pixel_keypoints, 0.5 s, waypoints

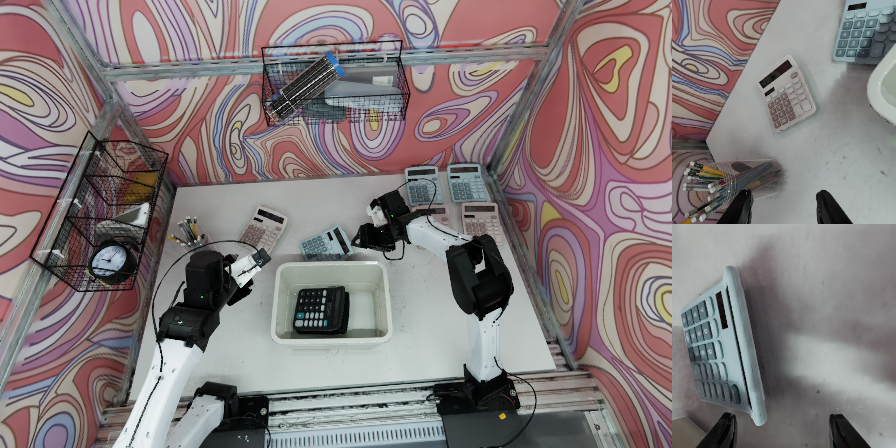R 80 60 1087, -54 28 79, 84 18 51, 49. L -229 97 860, 10 -33 94, 58 79 21, 35. Camera 997, -2 -56 -83

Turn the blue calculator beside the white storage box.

R548507492512517494529521492 L384599500413576501396545499
